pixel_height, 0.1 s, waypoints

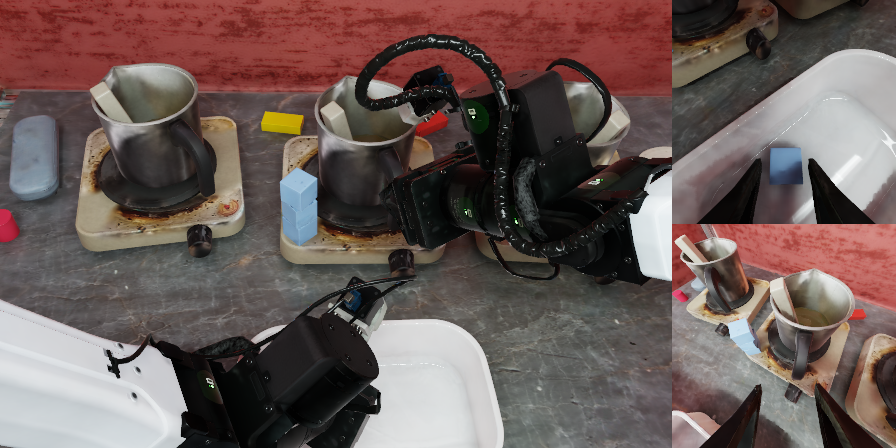R 85 437 443, -42 59 69, 85 0 52, 48. L 22 559 291, 41 70 58, 82 0 -58, 41. Camera 599, 2 74 67, 100 -2 0

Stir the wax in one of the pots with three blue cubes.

R412190160502503501501 L350350100499499500499
